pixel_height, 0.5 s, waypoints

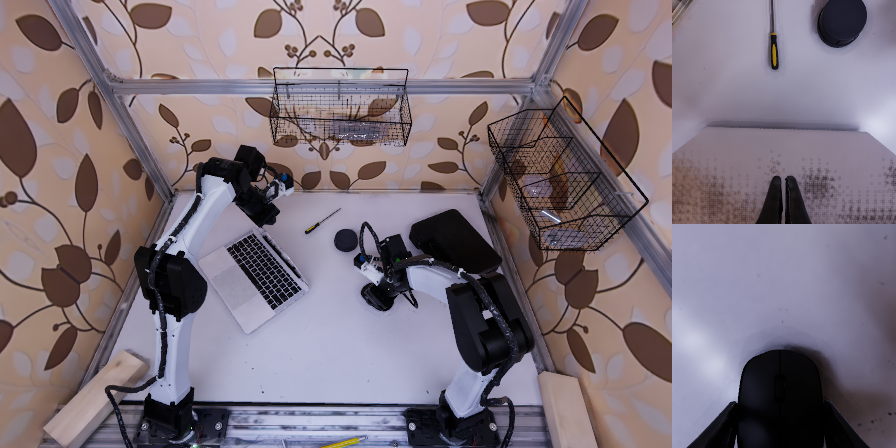R 104 867 451, -29 93 23, 65 2 76, 57. L -186 709 593, 26 94 23, 66 0 -75, 0. Camera 893, -1 77 63, 100 1 0

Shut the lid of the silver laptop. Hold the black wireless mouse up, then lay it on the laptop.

R378294029500499498495 L244240169494498505500
